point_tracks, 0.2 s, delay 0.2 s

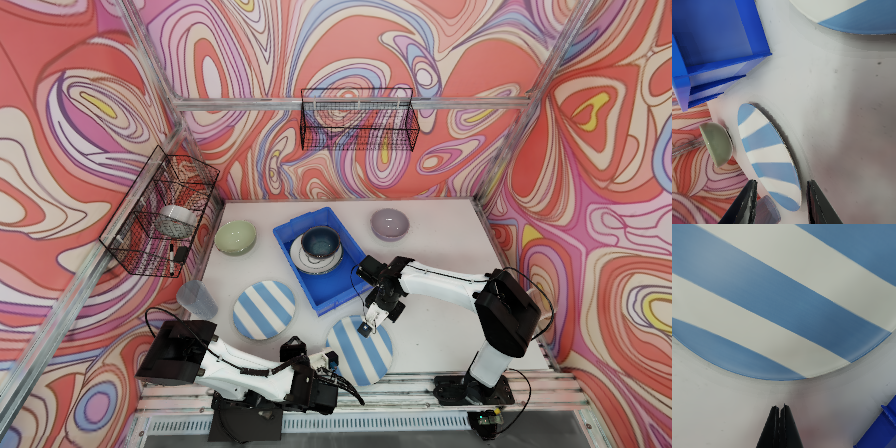R 134 285 846, -8 70 71, -77 -50 40, 0. L -116 342 780, -10 -19 98, 1 98 19, 33. Camera 890, -1 -64 -77
0: (387.7, 297.0, 0.760)
1: (382.3, 318.8, 0.842)
2: (376.8, 314.7, 0.850)
10: (292.6, 375.6, 0.663)
11: (295.3, 353.0, 0.785)
12: (294.7, 336.2, 0.775)

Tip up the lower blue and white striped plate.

0: (386.6, 297.1, 0.763)
1: (381.7, 319.2, 0.844)
2: (376.3, 315.2, 0.852)
10: (300.6, 386.4, 0.635)
11: (312.4, 365.8, 0.756)
12: (316.7, 348.2, 0.749)
